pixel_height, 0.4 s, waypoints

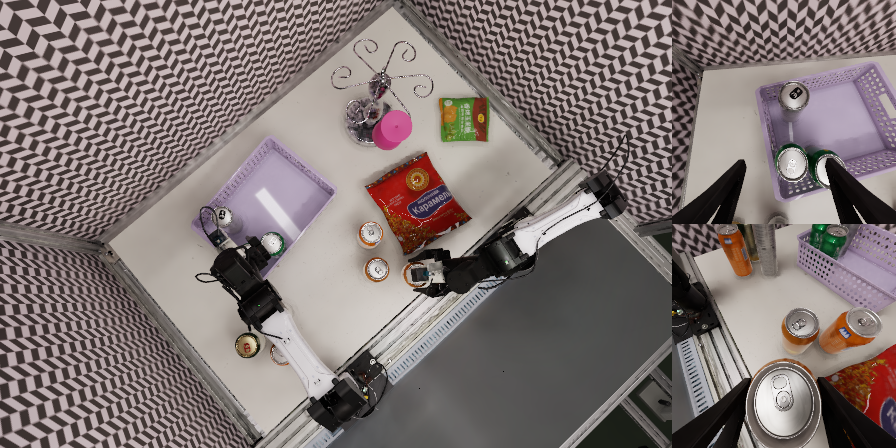R 204 1237 42, -73 68 -9, -14 -3 99, 66. L -244 1178 98, -39 76 52, 80 0 60, 79. Camera 1382, 0 99 14, 100 0 0

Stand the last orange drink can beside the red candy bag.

R409277131492503515459 L228235201506500504499
